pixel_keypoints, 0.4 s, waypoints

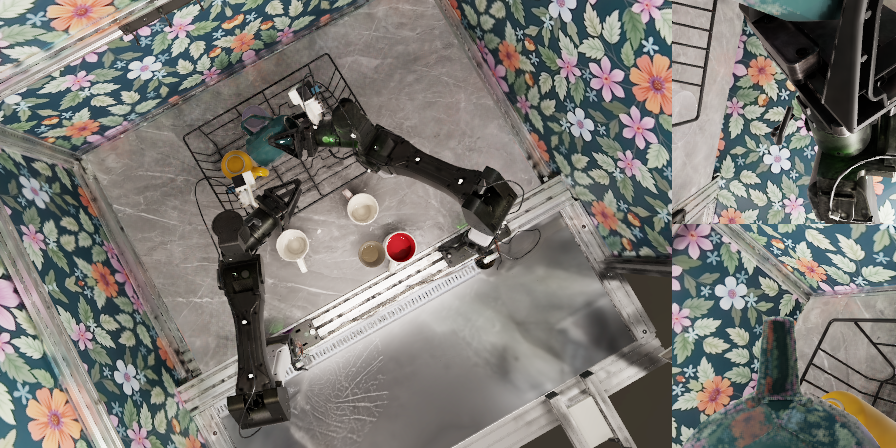R -125 -205 959, -98 -6 21, 20 -62 76, 79. L -88 -78 928, 64 -71 29, 6 -33 -94, 41. Camera 1216, 0 -5 -100

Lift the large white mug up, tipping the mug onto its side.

R481369501431380557442354506 L436496518469437569463467557
